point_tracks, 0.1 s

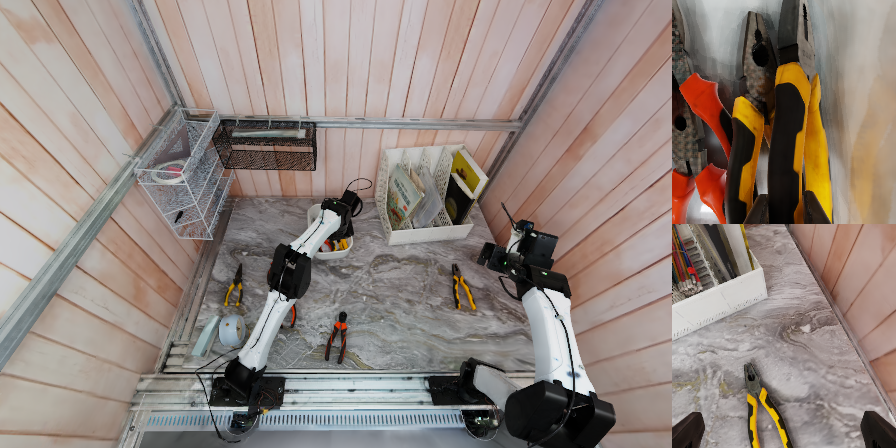R 479 94 792, 26 -10 96, 93 30 -22, 89. L 7 45 1055, -3 33 94, 99 -15 9, 17. Camera 892, 1 -63 -78
0: (516.6, 266.5, 0.676)
1: (481.2, 250.4, 0.804)
2: (521.3, 262.5, 0.780)
10: (339.2, 225.6, 0.942)
11: (342.5, 234.9, 1.056)
12: (333.1, 236.4, 1.053)

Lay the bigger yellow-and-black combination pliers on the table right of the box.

10: (339.1, 225.6, 0.942)
11: (340.3, 235.2, 1.056)
12: (335.2, 236.0, 1.054)
